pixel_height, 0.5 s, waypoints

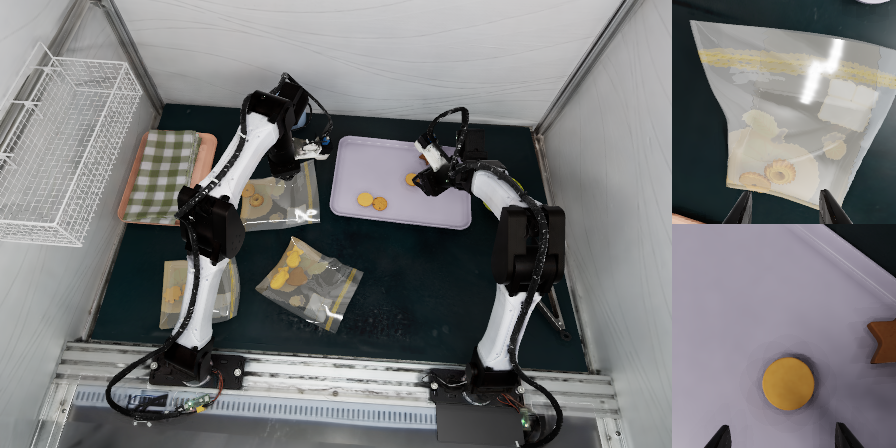R 250 891 613, -39 77 50, 80 1 60, 52. L -105 822 577, 2 99 13, 26 12 -96, 33. Camera 961, 2 88 47, 100 -2 0

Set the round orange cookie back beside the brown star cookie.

R424176070500500500501 L289175127496501499501
